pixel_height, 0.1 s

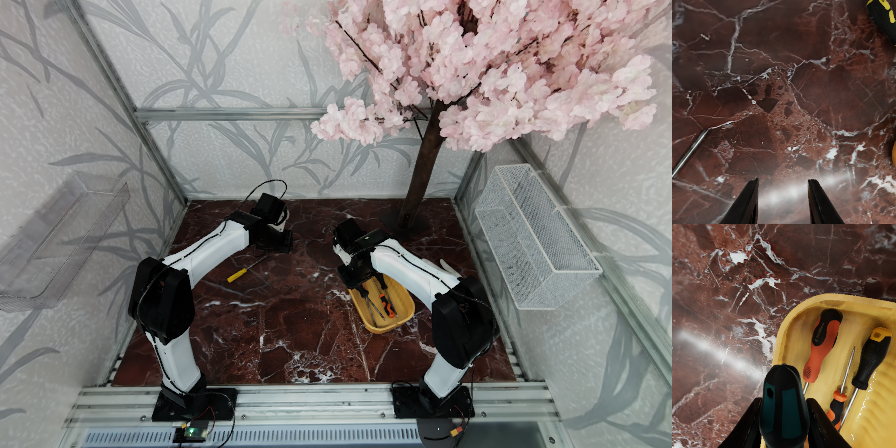R 48 767 426, -12 97 20, 85 0 53, 30. L -166 758 541, 21 90 38, 97 -15 -19, 35. Camera 884, 0 77 64, 100 0 0

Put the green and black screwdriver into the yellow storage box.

R370266125501516500470 L285246126500500500501
